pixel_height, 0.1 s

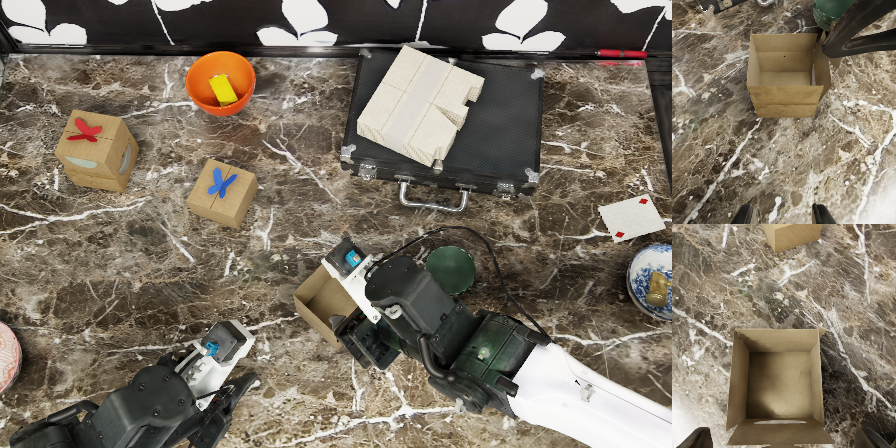R 14 792 244, -48 73 49, 69 -2 72, 73. L -130 782 156, 52 65 55, 72 0 -69, 30. Camera 939, -2 92 40, 100 2 0

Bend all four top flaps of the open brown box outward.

R359302145474501477480 L237371158500500500501
